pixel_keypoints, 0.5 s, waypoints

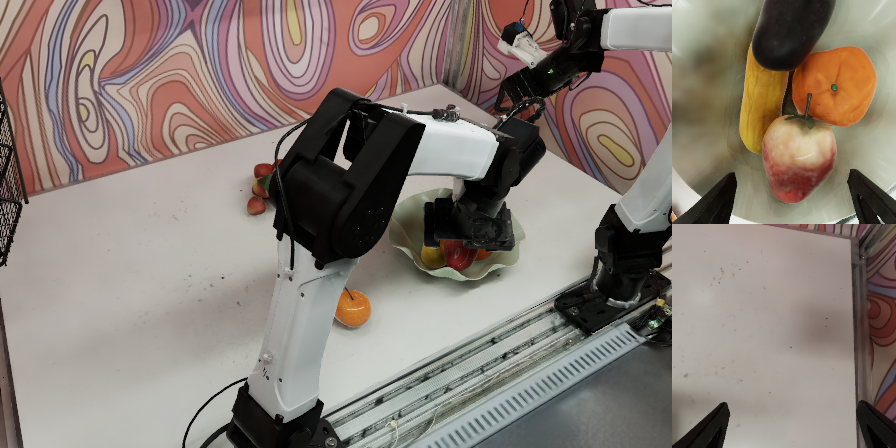R 348 -244 1060, -32 22 92, 79 -46 39, 94. L 194 31 854, 3 43 90, 100 3 -5, 80. Camera 659, 1 -77 -64

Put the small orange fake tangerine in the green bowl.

R721266500657329498698295501 L603461386629519402554517404
